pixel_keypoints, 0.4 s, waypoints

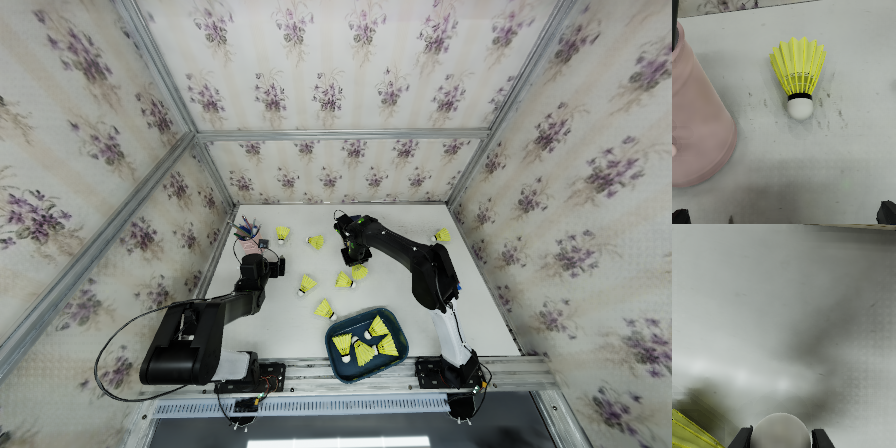R 73 155 834, -1 58 82, 95 -25 18, 27. L -260 130 823, -4 -37 93, 99 7 7, 89. Camera 791, 1 -65 -76

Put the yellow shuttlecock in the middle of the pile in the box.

R529585267522614286530605294 L425577500
